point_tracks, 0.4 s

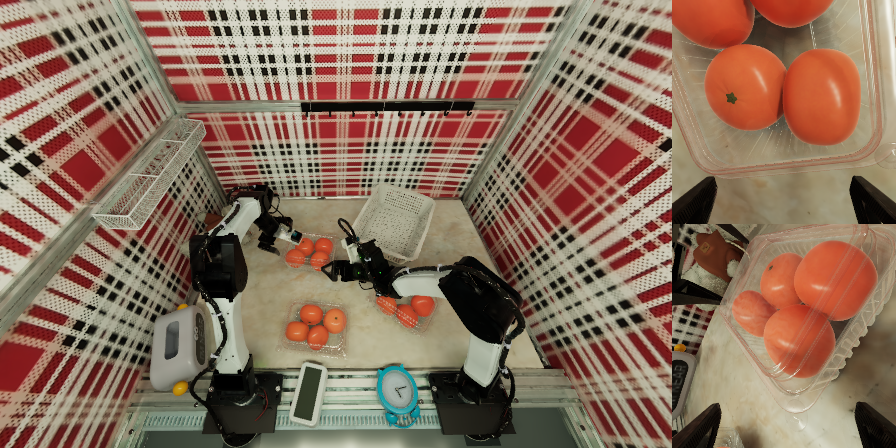R -7 156 806, -77 3 64, 64 11 76, 94. L -198 67 862, 27 56 79, -37 81 -45, 94. Camera 796, 0 -64 -77
0: (362.5, 271.8, 0.729)
1: (322.7, 269.1, 0.763)
2: (343.9, 267.8, 0.850)
10: (267.4, 223.9, 0.767)
11: (276.0, 255.0, 0.836)
12: (290.5, 229.3, 0.887)

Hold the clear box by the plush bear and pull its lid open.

0: (362.5, 272.1, 0.730)
1: (322.8, 269.1, 0.764)
2: (344.0, 268.1, 0.850)
10: (268.2, 224.1, 0.765)
11: (276.4, 255.2, 0.834)
12: (291.0, 229.5, 0.886)
